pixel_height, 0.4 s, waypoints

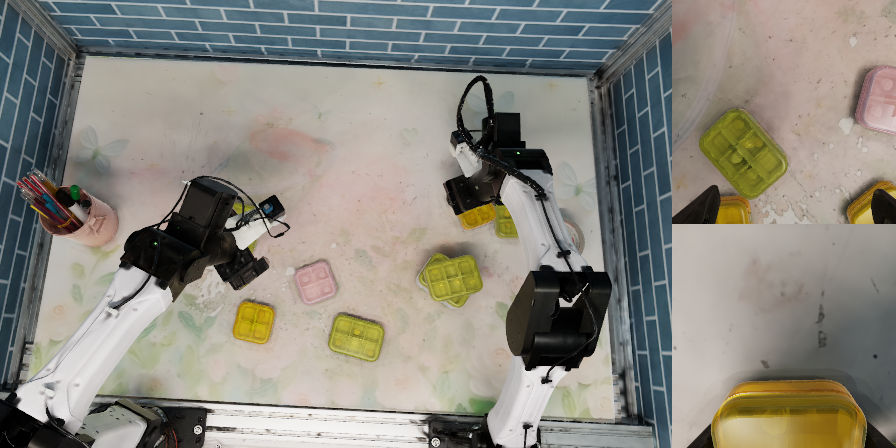R 267 932 282, -6 99 12, 93 2 36, 70. L -151 823 161, 30 92 24, 55 4 -83, 88. Camera 948, 0 97 23, 100 0 0

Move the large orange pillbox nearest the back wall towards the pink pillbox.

R471190057500502500496 L216243133498500500501
